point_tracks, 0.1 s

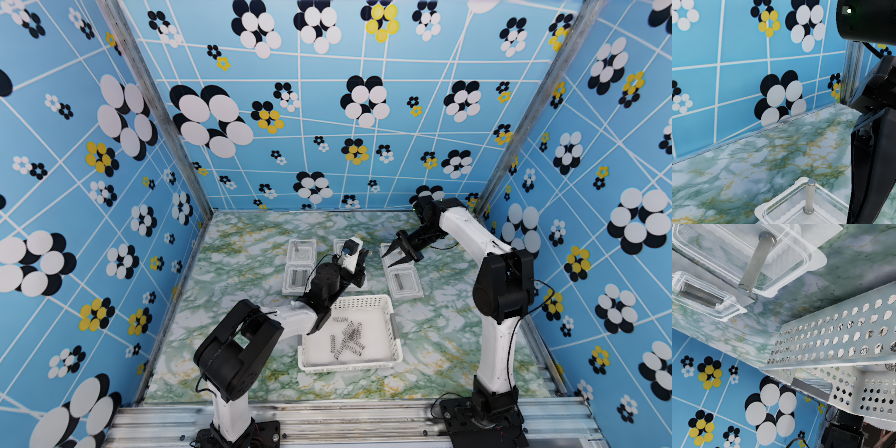R 160 110 852, -72 58 37, 52 81 -26, 30. L 82 85 818, 61 -56 55, 79 44 -43, 11. Camera 878, 1 -66 -75
0: (421.7, 237.9, 0.807)
1: (384.0, 253.2, 0.858)
2: (393.5, 267.2, 0.845)
10: (339.0, 280.8, 0.751)
11: (368.4, 255.7, 0.811)
12: (359.6, 250.5, 0.824)

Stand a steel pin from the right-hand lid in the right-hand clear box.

0: (433.8, 240.2, 0.789)
1: (396.5, 257.0, 0.847)
2: (405.9, 268.4, 0.843)
10: (347.6, 275.6, 0.776)
11: (372.4, 256.3, 0.855)
12: (366.9, 253.1, 0.864)
